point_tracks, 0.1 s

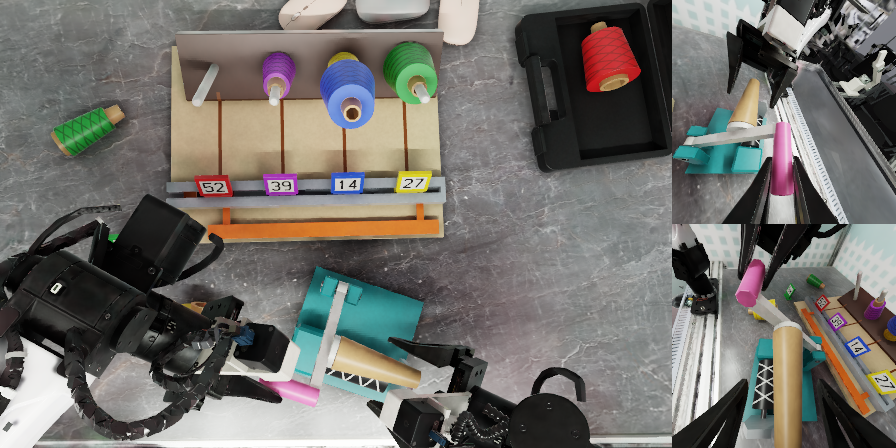R 60 167 547, -81 -27 52, 31 -95 -1, 70. L -64 161 501, 74 51 44, -28 83 -49, 19. Camera 719, 3 -10 -99
0: (496.7, 427.5, 0.484)
1: (378.0, 413.4, 0.548)
2: (403.1, 336.4, 0.547)
10: (167.3, 333.7, 0.449)
11: (265.9, 402.1, 0.492)
12: (279.1, 363.8, 0.511)

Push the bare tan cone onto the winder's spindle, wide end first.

0: (526.1, 444.0, 0.472)
1: (401.5, 432.4, 0.535)
2: (424.7, 352.2, 0.537)
10: (167.3, 333.7, 0.449)
11: (266.9, 398.8, 0.494)
12: (278.0, 366.9, 0.510)
